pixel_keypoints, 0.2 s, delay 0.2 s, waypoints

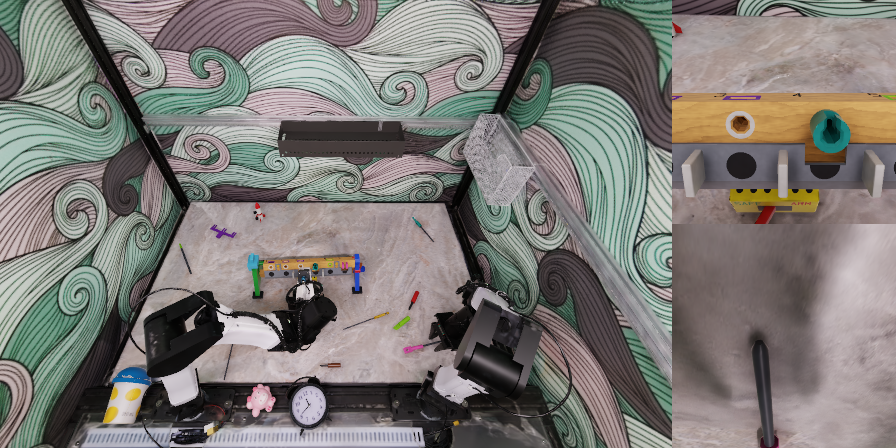R 288 346 843, -34 68 65, 25 73 -64, 32. L -86 184 880, -5 -50 87, 100 -3 4, 31. Camera 896, 1 -65 -76

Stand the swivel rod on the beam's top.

R620651519591666515598688523 L470635500482590500462591500
